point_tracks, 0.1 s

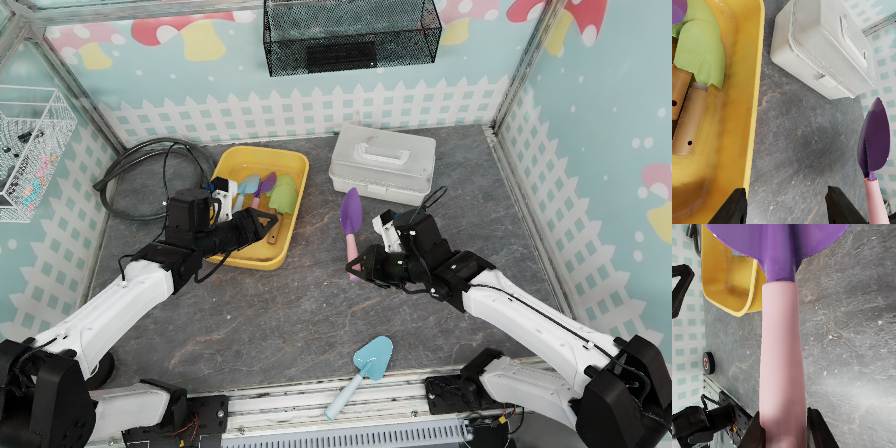R 41 91 761, -72 11 69, 68 32 66, 24. L -151 1 796, 62 -22 75, 69 -31 -66, 47. Camera 845, -2 -52 -85
0: (405.6, 266.9, 0.678)
1: (348.9, 265.8, 0.746)
2: (362.8, 271.0, 0.775)
10: (216.8, 238.2, 0.706)
11: (274.3, 219.4, 0.774)
12: (256.7, 228.9, 0.818)

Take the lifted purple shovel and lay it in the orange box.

0: (387.6, 253.3, 0.693)
1: (328.0, 245.5, 0.736)
2: (331.7, 249.7, 0.752)
10: (224.2, 242.1, 0.704)
11: (284.1, 215.0, 0.735)
12: (277.5, 230.7, 0.791)
